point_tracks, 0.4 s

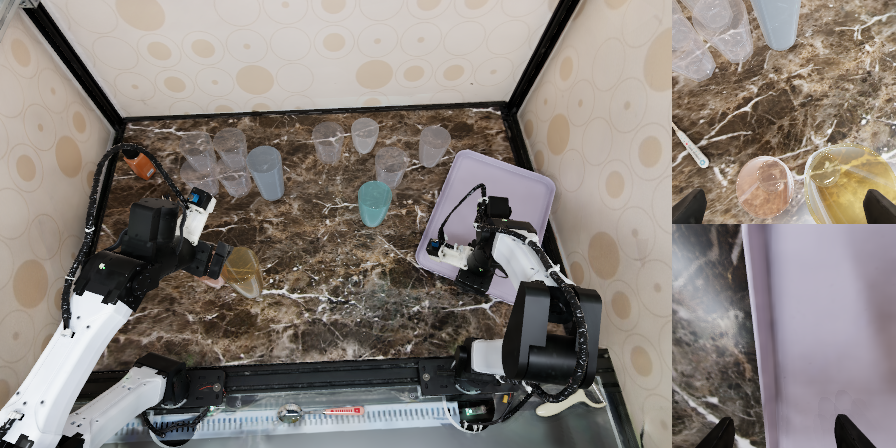R 304 121 948, 2 41 91, 44 -82 36, 61. L -255 35 815, 21 -16 97, 92 38 -14, 93. Camera 942, -1 -46 -89
0: (485.0, 259.1, 0.838)
1: (463.2, 292.3, 0.933)
2: (474.6, 261.6, 0.962)
10: (170.1, 255.6, 0.700)
11: (231.8, 252.8, 0.808)
12: (181.6, 230.7, 0.823)

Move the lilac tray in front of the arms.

0: (481.9, 265.7, 0.855)
1: (461.6, 300.0, 0.945)
2: (471.8, 270.1, 0.978)
10: (189.0, 270.2, 0.694)
11: (249.7, 277.1, 0.797)
12: (202.8, 250.8, 0.823)
